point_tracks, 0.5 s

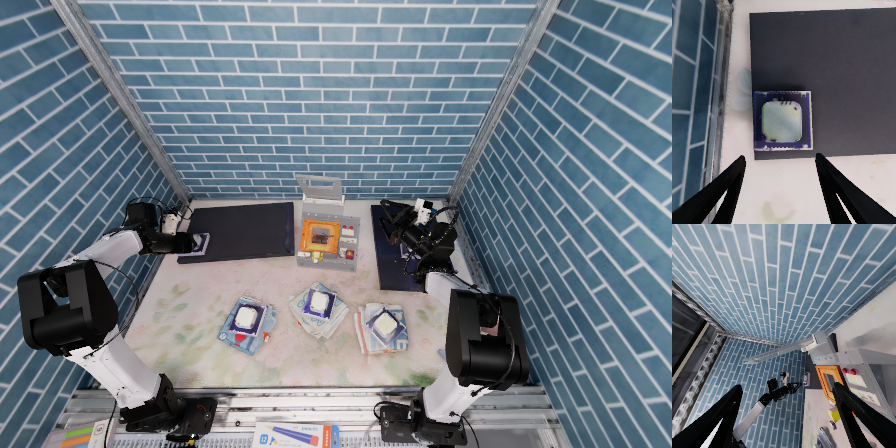R 138 -34 737, -65 -63 42, 10 48 87, 93. L -517 71 864, -4 16 99, 100 -6 5, 73. Camera 800, 1 -64 -77
0: (416.8, 239.7, 0.687)
1: (385.5, 201.4, 0.688)
2: (382.9, 221.9, 0.786)
10: (160.1, 242.1, 0.746)
11: (197.1, 244.2, 0.867)
12: (168.7, 246.0, 0.862)

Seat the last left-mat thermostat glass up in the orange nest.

0: (416.8, 239.7, 0.686)
1: (385.4, 201.3, 0.688)
2: (382.9, 222.0, 0.787)
10: (160.1, 239.4, 0.747)
11: (197.2, 240.2, 0.868)
12: (168.7, 241.7, 0.864)
